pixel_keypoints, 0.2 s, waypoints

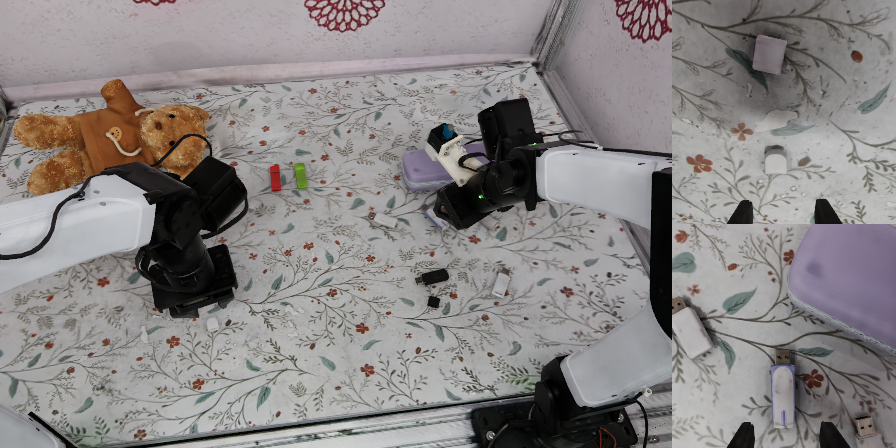R 184 -30 794, -29 15 95, 82 -47 32, 36. L -181 115 693, 1 57 82, 94 -29 18, 37. Camera 691, 0 -58 -82

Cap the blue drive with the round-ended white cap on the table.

R646469555592504546619480548 L357584555397632547356652546
